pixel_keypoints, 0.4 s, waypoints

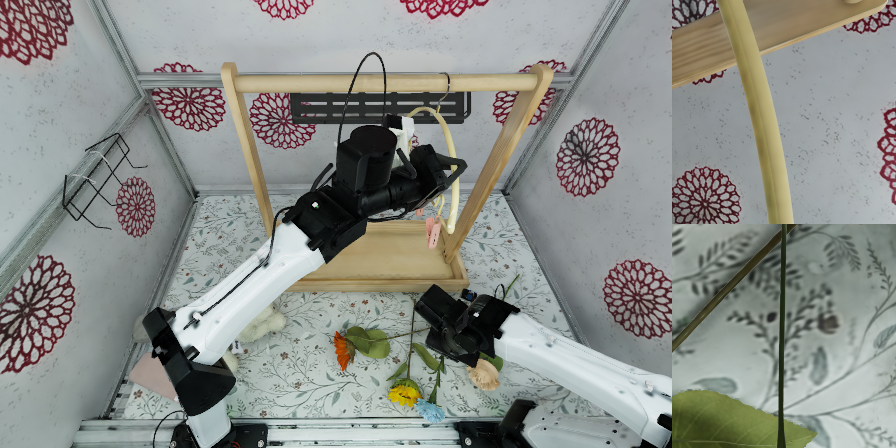R 253 278 700, 12 46 88, 88 36 -31, 1. L 193 -90 489, 90 -30 31, 20 -34 -92, 6. Camera 798, 0 -64 -77

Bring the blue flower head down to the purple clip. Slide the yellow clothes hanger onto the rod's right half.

R627661455611671461617676464 L592454495647407522639418509
